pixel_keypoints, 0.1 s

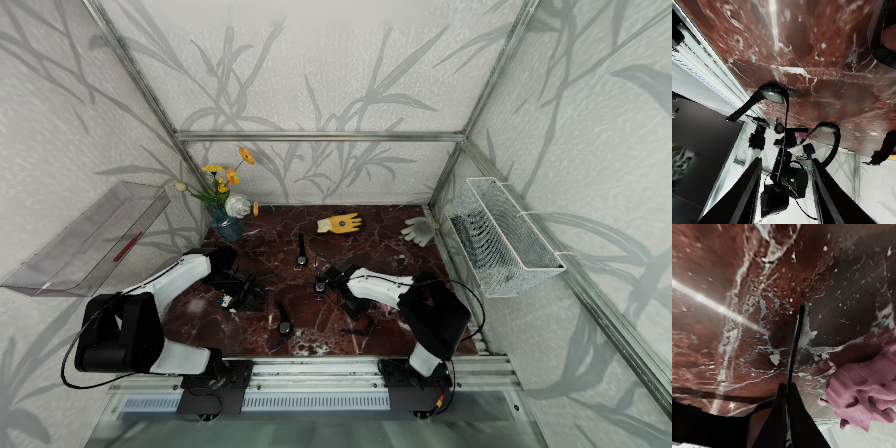R 96 312 744, 28 61 74, 73 -63 25, 3. L -243 256 678, 71 59 38, 2 -55 83, 47. Camera 800, 0 -64 -77

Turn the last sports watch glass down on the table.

R520603446526624455529620452 L394589500430601506422631494
